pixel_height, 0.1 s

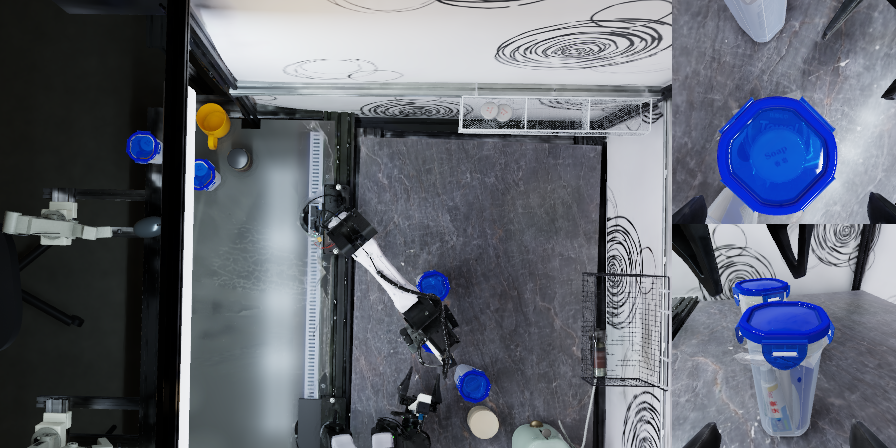R 217 1895 -375, 24 6 97, 97 1 -24, 73. L 228 1830 -254, 20 92 -34, -86 0 -51, 94. Camera 2016, -1 100 2, 100 1 0

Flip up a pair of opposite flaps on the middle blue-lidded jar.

R424375121500500500499 L433336188498499498501
